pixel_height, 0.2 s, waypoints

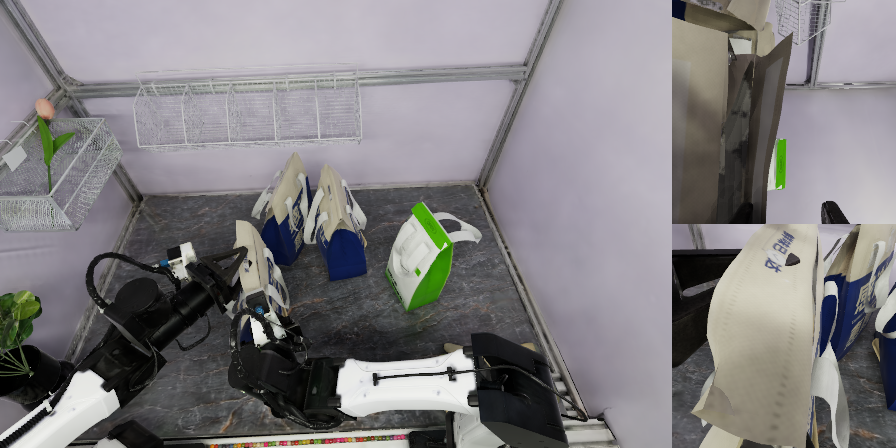R -146 612 294, -37 29 88, 92 -2 39, 11. L -184 534 363, 62 4 78, 4 -100 2, 37. Camera 824, -1 77 64, 100 2 0

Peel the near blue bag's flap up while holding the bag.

R265313212500500500497 L243261285499499501499
